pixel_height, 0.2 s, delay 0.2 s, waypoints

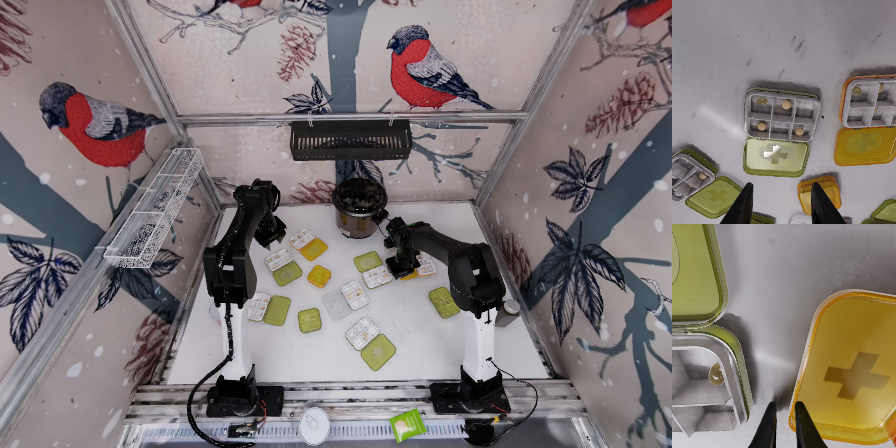R 214 872 493, -1 100 -2, 94 2 34, 11. L -225 767 562, 1 100 4, 75 -3 66, 36. Camera 887, -1 76 65, 100 1 0

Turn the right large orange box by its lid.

R404267070510500504515 L274244121499500500499
